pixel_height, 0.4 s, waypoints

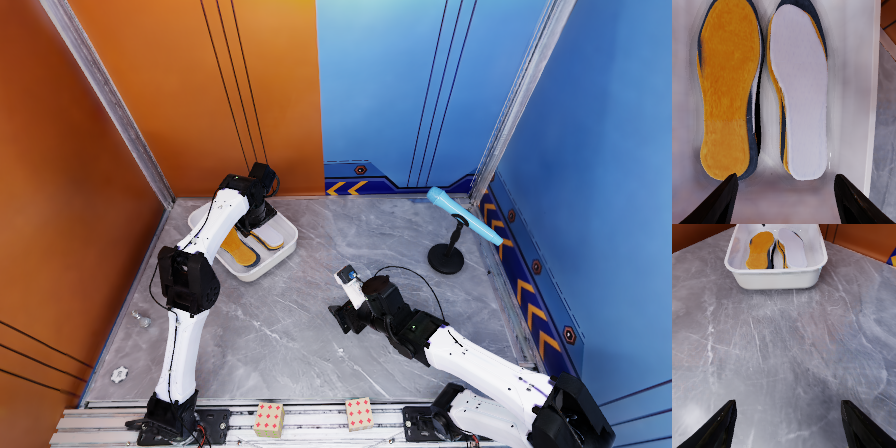R 13 724 374, -56 57 60, 73 0 69, 75. L -255 738 636, -21 92 35, 70 -11 70, 71. Camera 878, -1 76 65, 100 1 0

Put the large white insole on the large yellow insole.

R345300154500500500501 L252216178510497497501
